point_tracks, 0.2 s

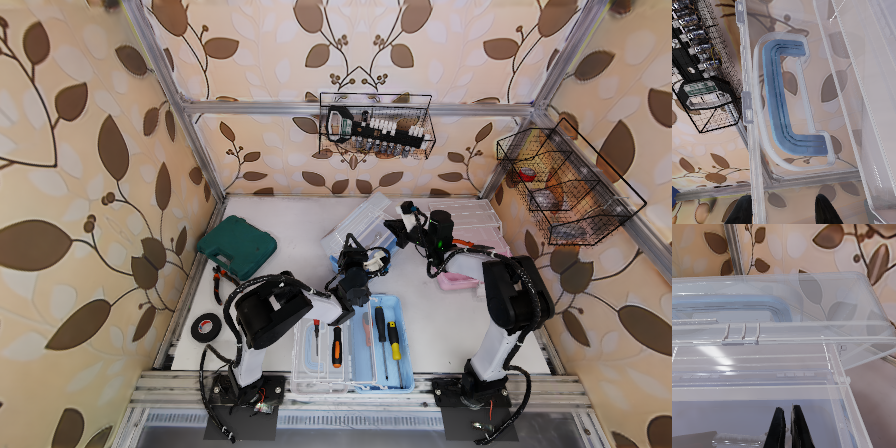R 174 -1 930, -74 -34 58, 65 -56 51, 0. L 39 52 849, -11 -80 59, -23 60 76, 34. Camera 882, 0 -64 -77
0: (420.7, 236.9, 0.861)
1: (386.1, 225.4, 0.925)
2: (389.5, 222.1, 0.935)
10: (354.8, 276.8, 0.777)
11: (346.5, 245.8, 0.869)
12: (351.2, 236.1, 0.828)

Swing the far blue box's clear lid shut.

0: (420.3, 234.8, 0.856)
1: (385.7, 222.2, 0.918)
2: (389.1, 218.8, 0.928)
10: (356.3, 278.1, 0.764)
11: (349.8, 245.6, 0.855)
12: (353.1, 236.1, 0.811)
